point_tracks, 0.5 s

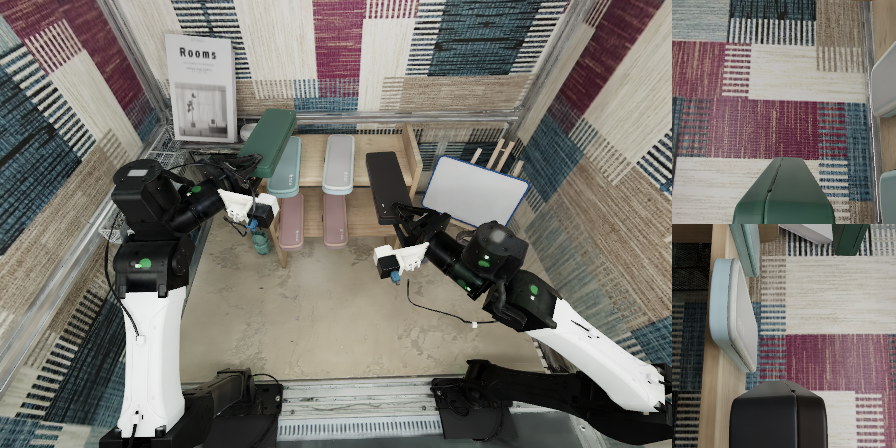R 118 -19 550, -62 -60 50, -2 -62 -78, 26. L -144 -106 517, 65 -60 47, 1 62 78, 26. Camera 904, -1 -62 -79
0: (447.3, 254.5, 0.491)
1: (395.1, 221.5, 0.568)
2: (398.5, 206.1, 0.532)
10: (200.3, 203.4, 0.461)
11: (260.3, 175.7, 0.535)
12: (254.5, 155.9, 0.499)

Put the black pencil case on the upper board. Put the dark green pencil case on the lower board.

0: (432.3, 226.9, 0.544)
1: (387.9, 195.7, 0.613)
2: (389.0, 189.0, 0.597)
10: (180.5, 207.4, 0.449)
11: (241.5, 172.9, 0.516)
12: (238.4, 164.1, 0.500)
